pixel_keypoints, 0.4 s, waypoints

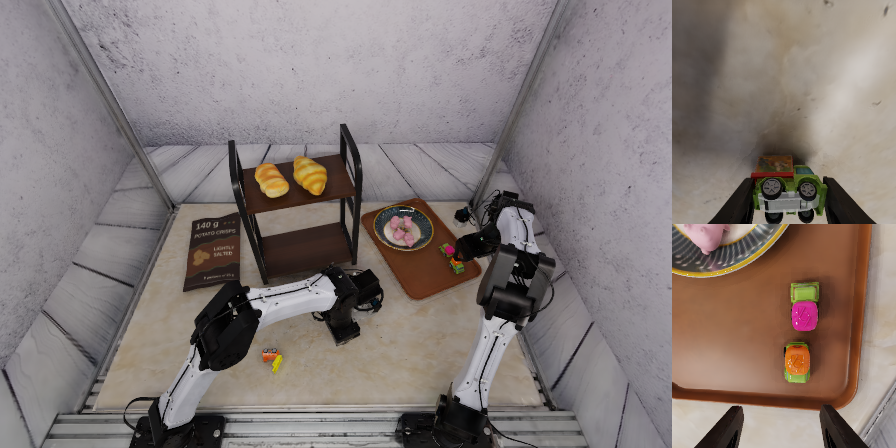R 387 93 969, -21 48 85, 92 -19 33, 53. L 11 293 876, 2 66 75, 44 67 -60, 46. Camera 886, -1 -66 -75

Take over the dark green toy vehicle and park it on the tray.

R649532452606551452628557457 L493615445515657449504632449
